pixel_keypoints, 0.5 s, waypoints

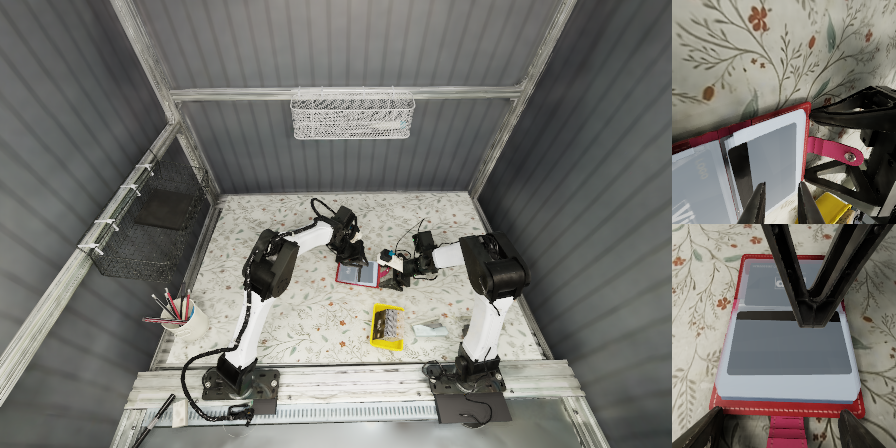R 167 181 970, -76 32 56, 15 -76 64, 74. L 95 140 963, 62 57 54, 77 -31 -55, 22. Camera 876, -1 -64 -77

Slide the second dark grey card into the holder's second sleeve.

R576564502544596496545558504 L505537516531562513519567517
